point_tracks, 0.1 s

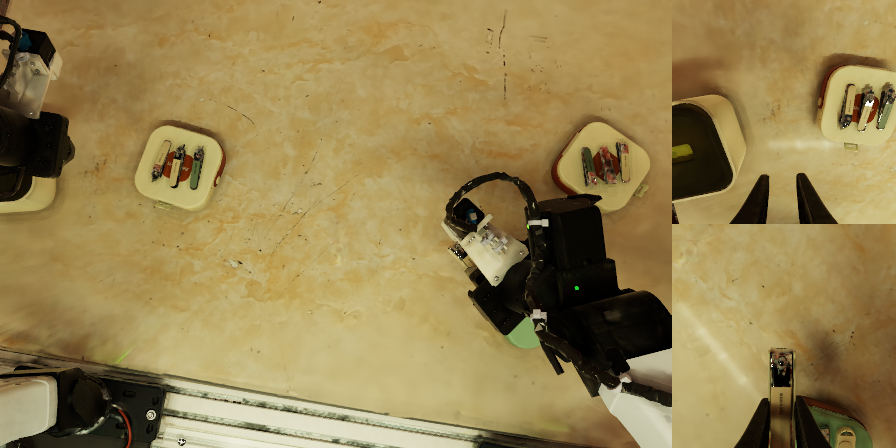R 180 57 689, -26 -11 96, 73 -67 12, 17. L -332 -88 654, 3 0 100, 99 15 -3, 19. Camera 767, 0 -18 -98
0: (538.9, 291.9, 0.574)
1: (469.9, 279.6, 0.687)
2: (490.4, 259.6, 0.691)
10: (-9.9, 133.8, 0.534)
11: (72.3, 152.6, 0.654)
12: (40.4, 147.7, 0.655)

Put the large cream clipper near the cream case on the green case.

0: (571.4, 325.3, 0.566)
1: (500.0, 301.5, 0.680)
2: (511.4, 290.7, 0.682)
10: (-9.9, 133.9, 0.534)
11: (72.6, 152.7, 0.654)
12: (40.2, 147.6, 0.655)
